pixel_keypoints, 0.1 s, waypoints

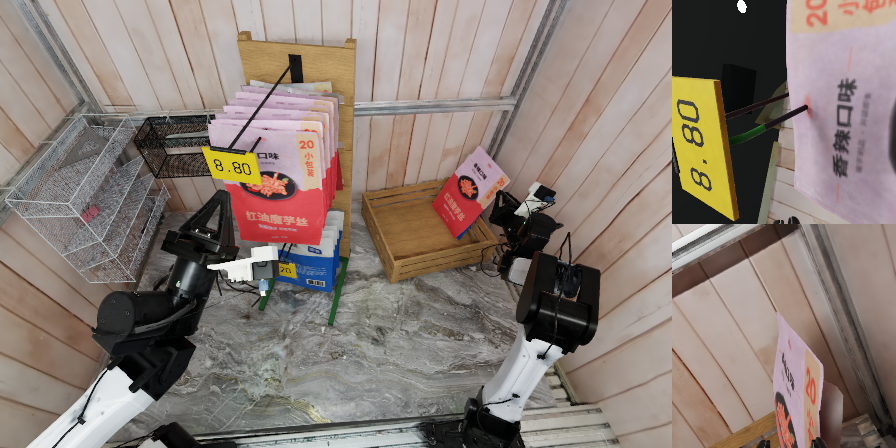R 458 -78 892, 2 -80 60, 90 27 33, 19. L -166 -35 474, 32 -94 6, 10 10 99, 2. Camera 858, -1 -66 -75

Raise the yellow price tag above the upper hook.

R680511503660455502672463504 L358581500389466495384462505
